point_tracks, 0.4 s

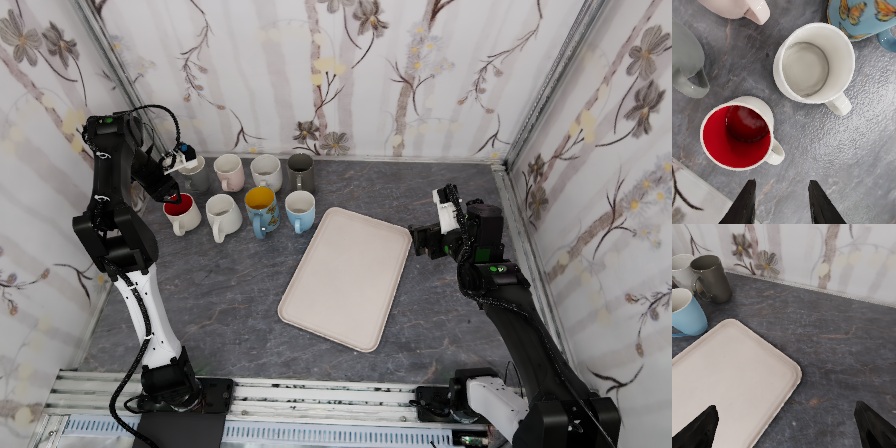R 216 1 840, -27 -38 88, 95 -26 18, 93. L -418 -71 958, 20 47 86, 69 56 -46, 36. Camera 921, 0 -56 -83
0: (462.0, 247.3, 0.734)
1: (408.8, 230.8, 0.830)
2: (453.9, 217.9, 0.851)
10: (143.2, 168.6, 0.854)
11: (178.7, 202.0, 0.945)
12: (168.1, 190.7, 0.971)

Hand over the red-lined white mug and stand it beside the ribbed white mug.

0: (462.0, 247.3, 0.734)
1: (408.6, 230.9, 0.830)
2: (454.0, 217.9, 0.851)
10: (139.4, 164.5, 0.842)
11: (174.6, 197.5, 0.938)
12: (163.8, 184.9, 0.961)
